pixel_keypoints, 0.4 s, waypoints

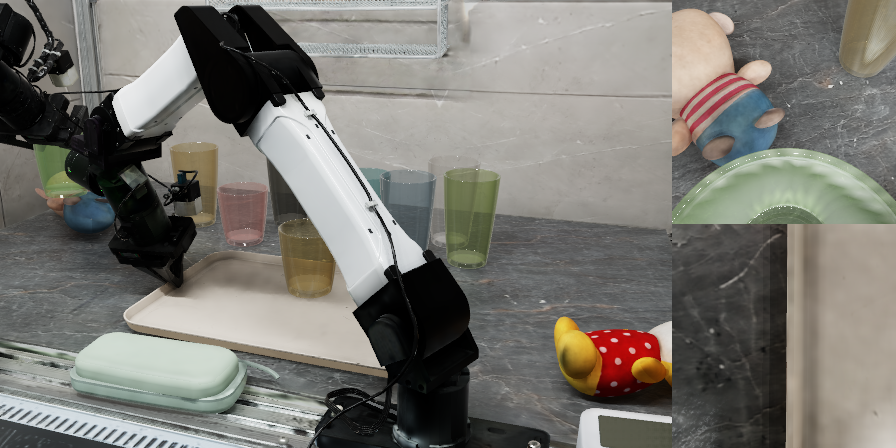R -226 74 1003, 20 72 66, 94 5 -34, 6. L -412 -120 1087, 24 42 88, 95 10 -30, 83. Camera 403, 0 -95 -31

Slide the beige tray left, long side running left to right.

R292482509315570511328573514 L180316500246386505212381494
